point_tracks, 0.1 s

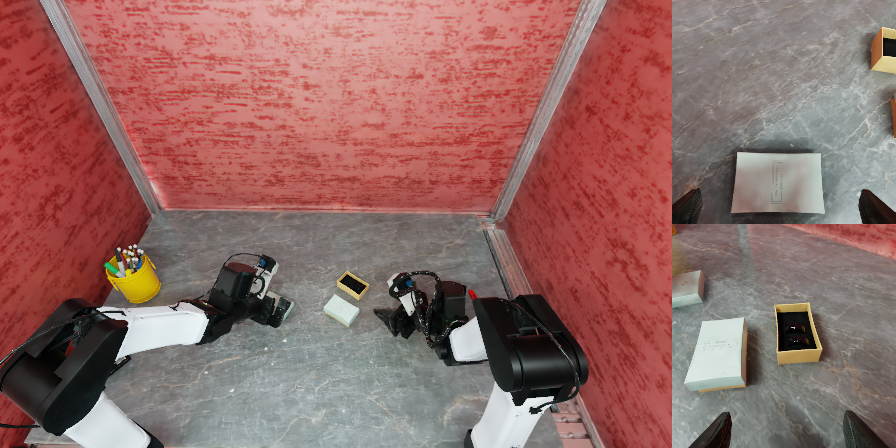R 127 200 866, -67 -15 72, 68 -51 53, 63. L -165 185 871, 33 3 94, 89 32 -32, 95. Camera 815, 0 -71 -71
0: (428.3, 320.7, 0.779)
1: (376.4, 314.7, 0.844)
2: (396.4, 293.5, 0.888)
10: (242.6, 307.0, 0.758)
11: (289.9, 306.6, 0.852)
12: (252.1, 288.9, 0.889)

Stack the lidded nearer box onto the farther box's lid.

0: (428.2, 320.6, 0.779)
1: (376.3, 314.8, 0.844)
2: (396.4, 293.5, 0.888)
10: (243.9, 309.0, 0.771)
11: (290.4, 308.4, 0.865)
12: (252.9, 290.5, 0.903)
